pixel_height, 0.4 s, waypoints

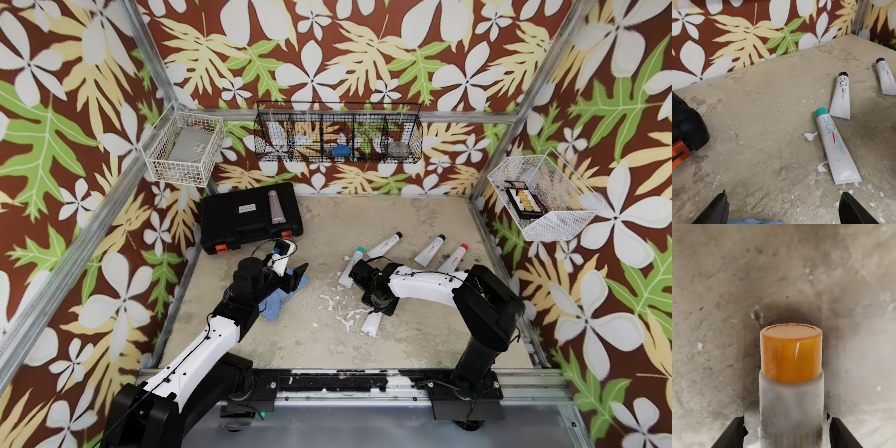R 147 863 358, 9 98 20, 89 1 -46, 48. L -111 697 420, 54 33 78, 82 -1 -57, 64. Camera 886, 1 78 63, 100 -1 0

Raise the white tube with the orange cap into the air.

R379305014498500499499 L296261189500500500501
